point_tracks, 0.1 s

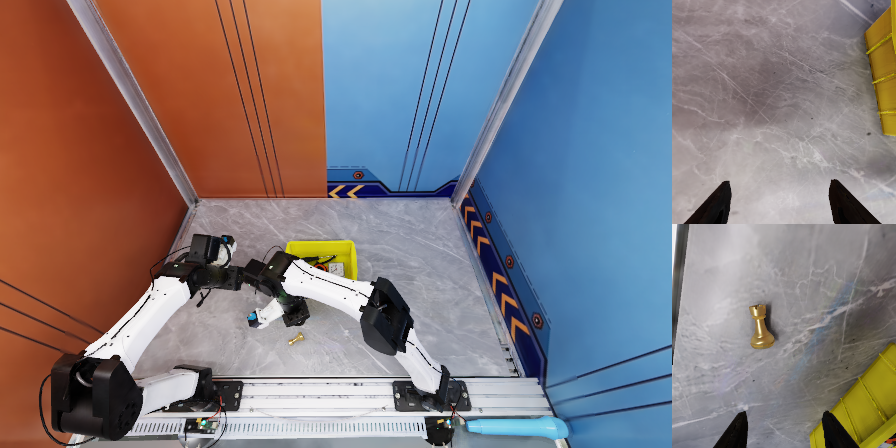R -110 256 781, 7 63 77, -41 -69 60, 47. L -318 160 841, 6 20 98, 99 10 -8, 68. Camera 878, 0 -65 -76
0: (288.5, 296.3, 0.688)
1: (301.2, 325.1, 0.761)
2: (293.5, 304.1, 0.801)
10: (212.1, 276.1, 0.724)
11: (245.7, 278.2, 0.838)
12: (218.0, 274.9, 0.845)

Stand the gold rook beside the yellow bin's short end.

0: (270.8, 320.8, 0.674)
1: (291.6, 343.7, 0.752)
2: (282.8, 322.6, 0.790)
10: (212.1, 276.1, 0.724)
11: (245.8, 278.2, 0.838)
12: (217.8, 274.8, 0.845)
